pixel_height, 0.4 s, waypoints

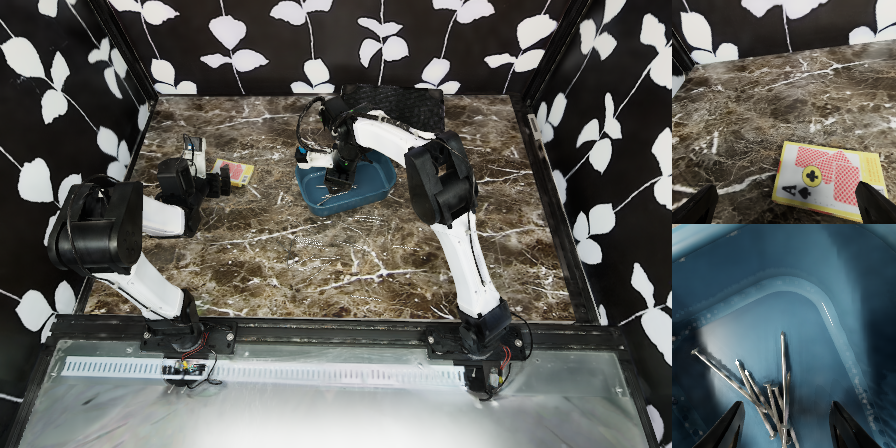R -20 807 591, -26 96 9, 15 -5 99, 55. L -342 761 606, -1 40 92, 99 12 -4, 95. Camera 842, -2 87 50, 100 2 0

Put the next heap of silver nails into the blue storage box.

R328174117513511510501 L207167081
